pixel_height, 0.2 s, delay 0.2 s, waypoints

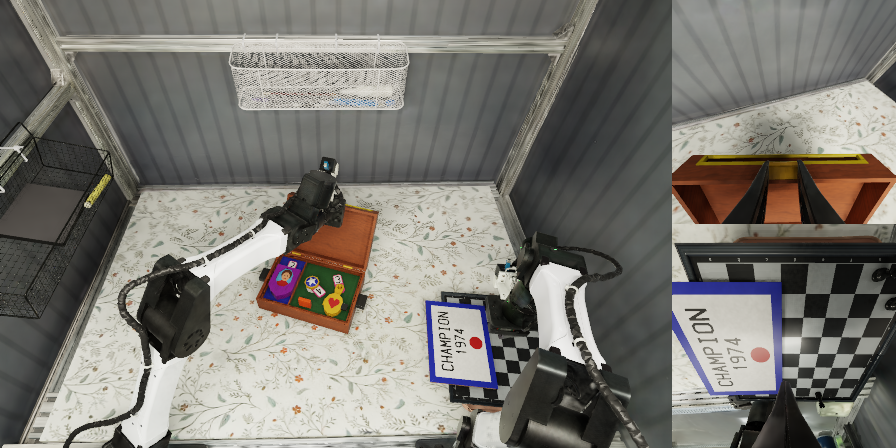R 335 754 332, 0 100 -1, 99 0 -10, 0. L -14 696 647, 26 52 81, 95 -1 -30, 30. Camera 882, 0 77 63, 100 0 0

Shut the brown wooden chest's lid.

R502332128500500500500 L329202198500501500494
